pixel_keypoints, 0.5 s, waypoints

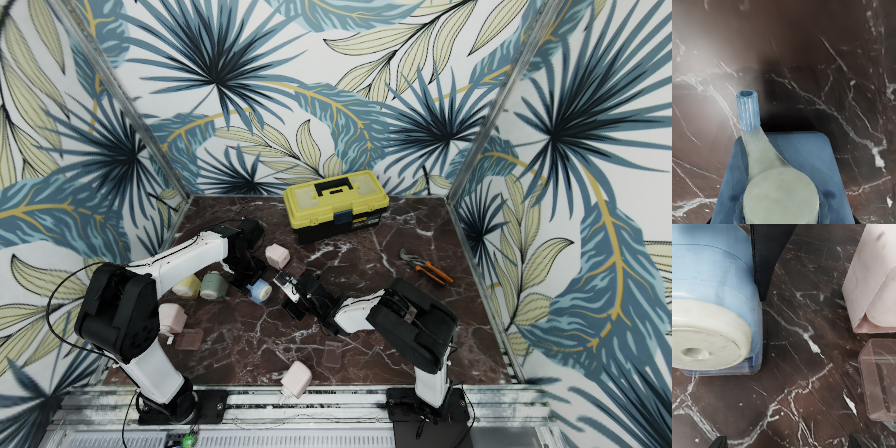R -149 218 795, -68 -3 73, 55 -67 49, 59. L -249 193 783, 7 67 74, 51 -66 55, 55. Camera 801, 1 -62 -78

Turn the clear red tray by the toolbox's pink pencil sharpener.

R483575488455598495476561512 L398543458417575442406585477
